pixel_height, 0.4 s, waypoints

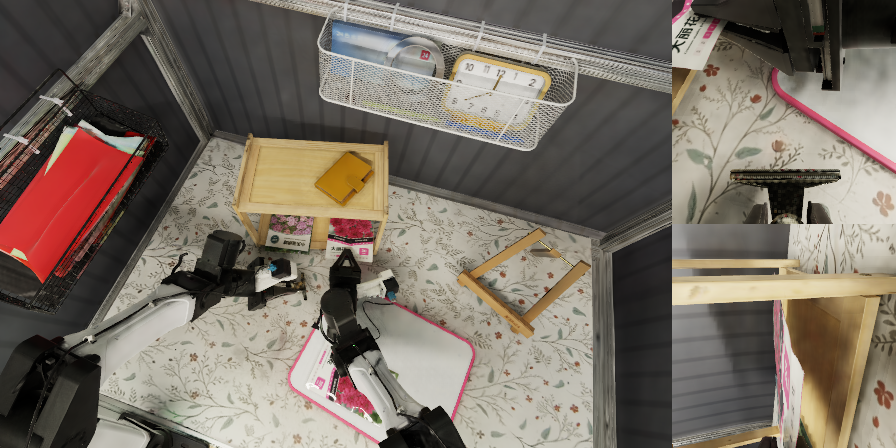R 26 733 256, 9 27 96, 0 96 -27, 5. L -106 742 188, 80 59 10, 14 -2 -99, 19. Camera 807, 0 91 42, 100 0 0

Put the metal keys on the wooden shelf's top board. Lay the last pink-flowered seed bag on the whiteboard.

R343308119500494506495 L271260196489441505488
